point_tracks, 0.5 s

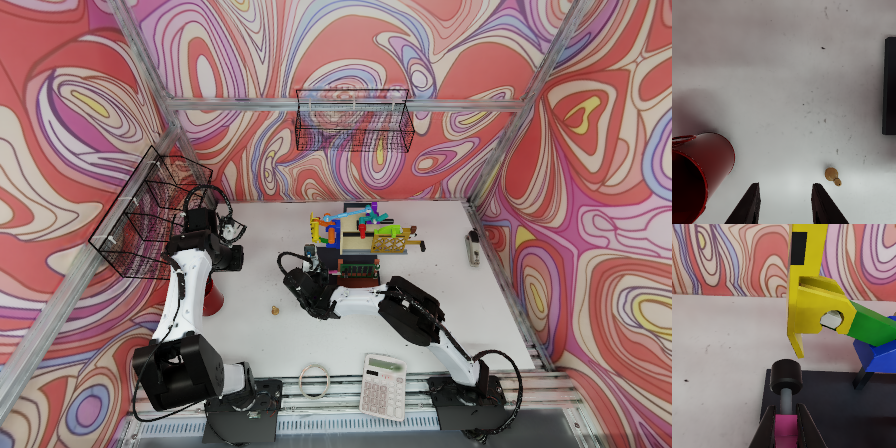R -75 114 925, -1 -58 81, 100 -3 -1, 12. L -296 112 802, 3 27 96, 100 -4 -2, 32. Camera 890, 1 -64 -77
0: (311.8, 284.8, 0.827)
1: (309.1, 257.9, 0.925)
2: (318.6, 257.6, 0.925)
10: (215.8, 255.6, 0.686)
11: (243.4, 262.0, 0.801)
12: (225.6, 262.6, 0.802)

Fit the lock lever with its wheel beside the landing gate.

0: (313.2, 285.6, 0.833)
1: (311.2, 259.6, 0.933)
2: (317.1, 259.3, 0.933)
10: (215.8, 255.6, 0.686)
11: (243.6, 262.0, 0.801)
12: (225.5, 262.6, 0.802)
